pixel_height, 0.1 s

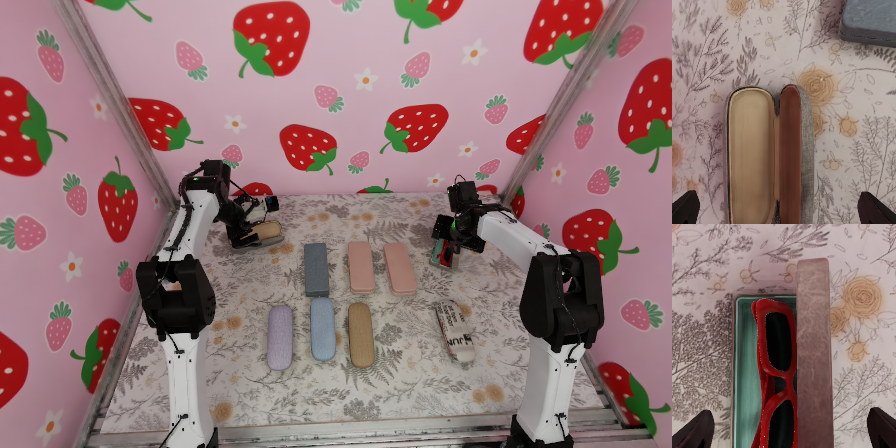R 362 727 575, 23 86 46, 91 -2 -42, 91. L -217 694 576, 31 89 33, 30 23 -93, 95. Camera 805, 1 76 65, 100 -2 0

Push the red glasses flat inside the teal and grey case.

R463234085491499479499 L254228112500500500501
